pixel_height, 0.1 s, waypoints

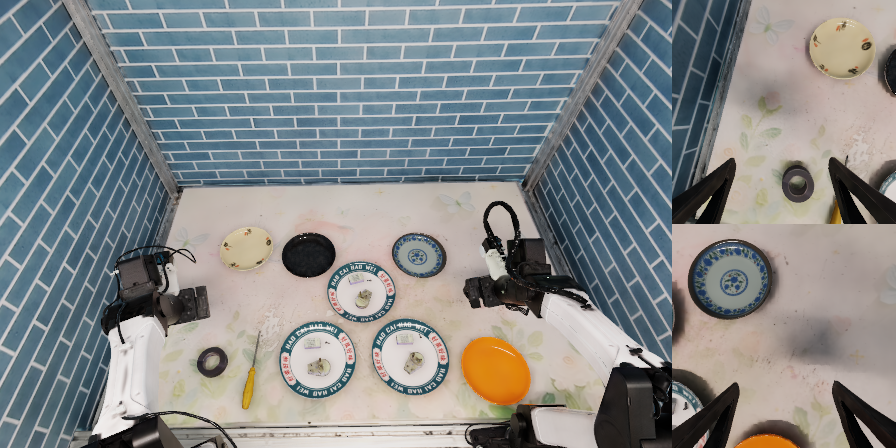R 349 806 431, -10 87 49, 98 0 20, 92. L -352 755 363, -12 87 48, 97 1 22, 93. Camera 899, -1 79 62, 100 1 0

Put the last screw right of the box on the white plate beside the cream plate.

done
